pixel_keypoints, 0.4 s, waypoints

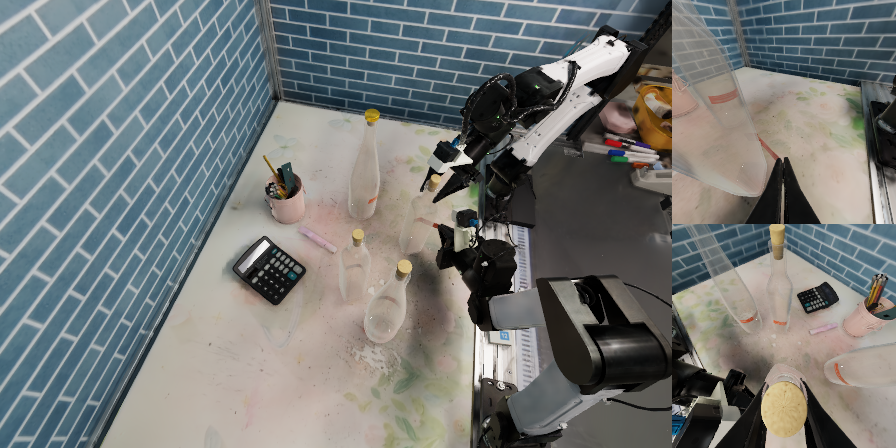R 200 -66 708, -62 72 30, -60 -69 41, 32. L 256 14 816, -27 -64 72, 96 -23 16, 3. Camera 795, 0 -53 -85

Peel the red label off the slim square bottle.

R638390513601463529594454511 L636555511611502510604504512
